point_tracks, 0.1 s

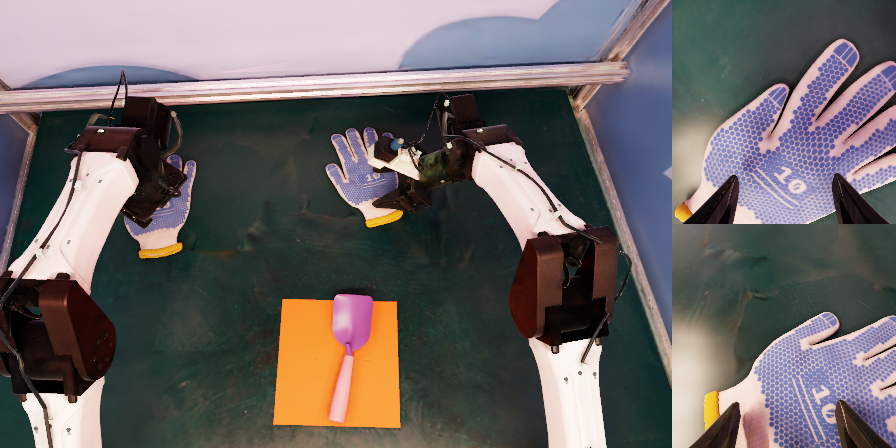R 83 -70 822, -78 21 59, 6 -91 41, 71. L -332 -43 803, -29 22 93, 52 -78 35, 71. Camera 760, 0 -39 -92
0: (439.9, 168.4, 0.752)
1: (380.1, 208.5, 0.804)
2: (381.3, 165.7, 0.841)
10: (146.4, 180.1, 0.691)
11: (169.8, 182.0, 0.818)
12: (137.0, 220.1, 0.787)

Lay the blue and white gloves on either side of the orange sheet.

0: (439.9, 168.4, 0.752)
1: (380.1, 208.7, 0.803)
2: (381.3, 165.4, 0.841)
10: (146.2, 180.9, 0.691)
11: (170.1, 183.2, 0.819)
12: (136.9, 221.5, 0.787)
